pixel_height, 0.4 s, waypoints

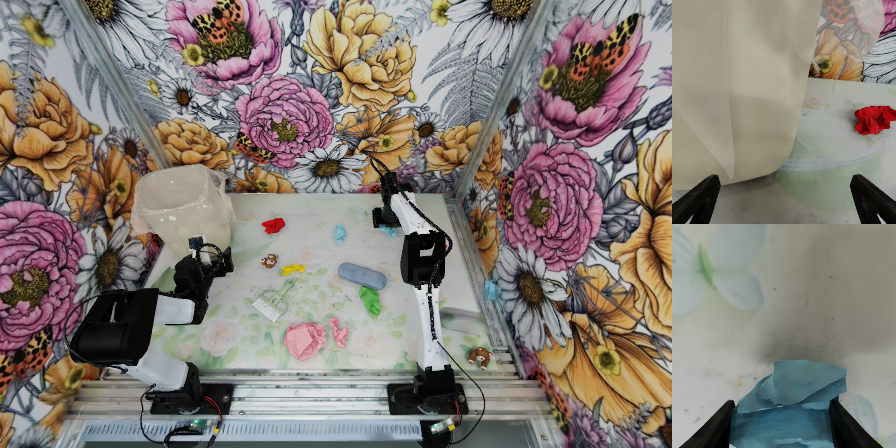R 183 833 684, 2 96 27, 100 -2 3, 66. L -399 775 528, -8 26 96, 100 -4 9, 94. Camera 878, 0 77 64, 100 0 0

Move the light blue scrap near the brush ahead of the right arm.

R383223029508501503459 L214252103500500500501
